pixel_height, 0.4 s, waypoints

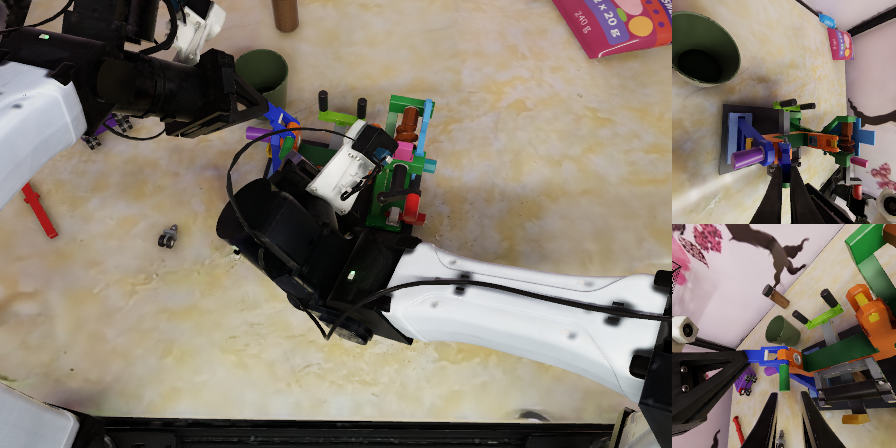R -47 550 316, -15 42 90, 68 70 -22, 22. L -99 530 385, 66 68 32, 74 -66 -13, 7. Camera 712, -1 91 41, 100 1 0

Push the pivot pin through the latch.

R299167162500500500499 L255107183501500498511
